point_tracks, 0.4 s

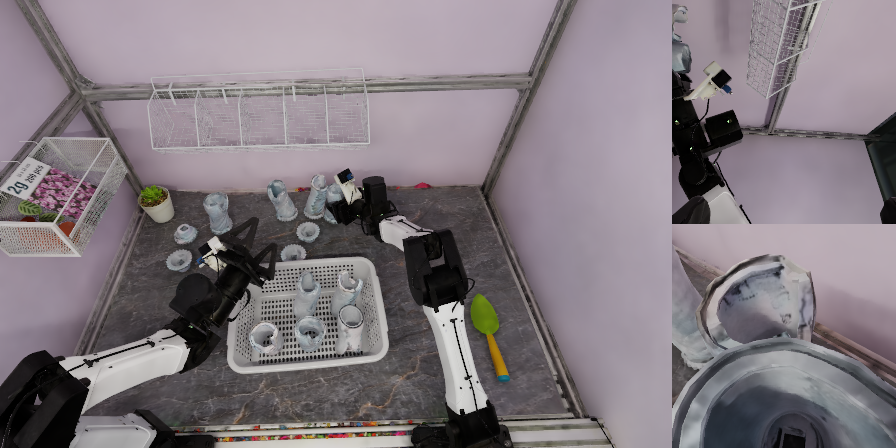R 4 -68 1086, -62 -25 74, 74 -49 46, 58. L -152 26 751, 44 -79 43, -25 -57 -78, 88. Camera 876, -1 -64 -77
0: (364.3, 210.3, 0.997)
1: (327.4, 207.3, 1.068)
2: (346.6, 195.5, 1.104)
10: (230.3, 286.3, 0.699)
11: (251.7, 221.6, 0.708)
12: (272.9, 250.0, 0.793)

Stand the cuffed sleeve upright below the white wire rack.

0: (370.5, 208.1, 1.004)
1: (332.4, 204.2, 1.077)
2: (359.3, 189.9, 1.117)
10: (230.3, 286.3, 0.699)
11: (251.7, 221.6, 0.708)
12: (273.0, 250.0, 0.793)
